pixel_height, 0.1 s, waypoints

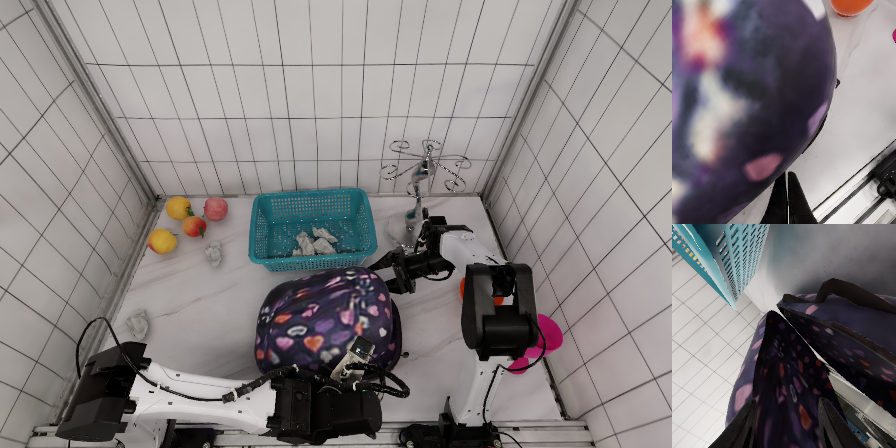R 89 747 456, -90 44 -4, 37 69 -62, 44. L 35 750 230, 39 69 61, 84 2 -55, 0. Camera 887, 0 76 64, 100 0 0

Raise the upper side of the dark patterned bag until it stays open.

R369275158492498505501 L358380161505495498500
